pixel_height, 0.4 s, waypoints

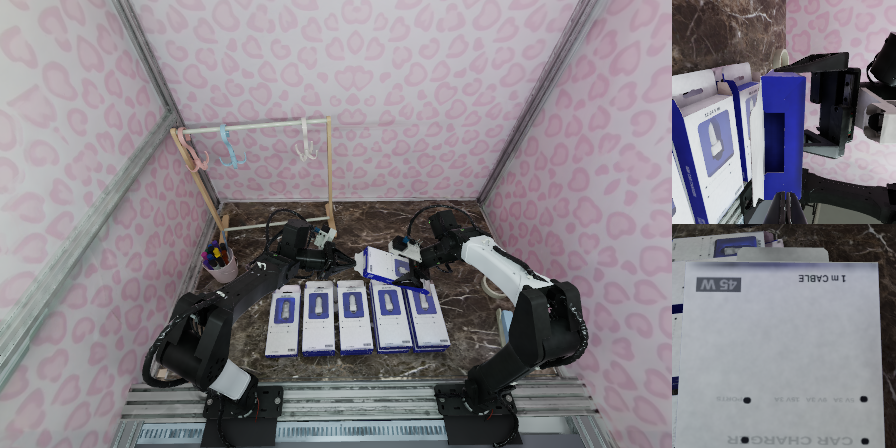R 180 717 428, -74 67 5, 8 2 100, 89. L 41 670 419, 94 33 10, 33 -94 0, 0. Camera 876, 0 77 64, 100 0 0

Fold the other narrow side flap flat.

R397269159500500500498 L351262208502499500500
